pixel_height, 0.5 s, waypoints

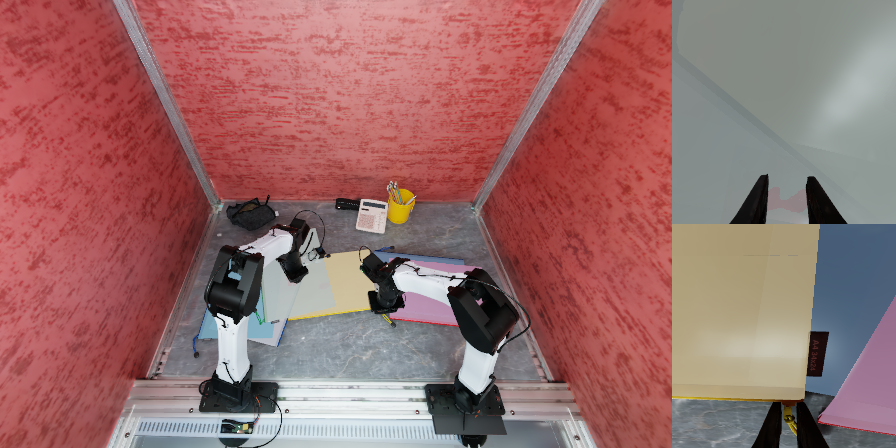R 160 882 364, 1 100 -1, 99 -1 13, 8. L -130 875 480, 2 100 1, 53 0 -85, 25. Camera 904, 1 77 64, 100 -1 0

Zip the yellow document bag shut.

R382311025500501500516 L295273057498499502501
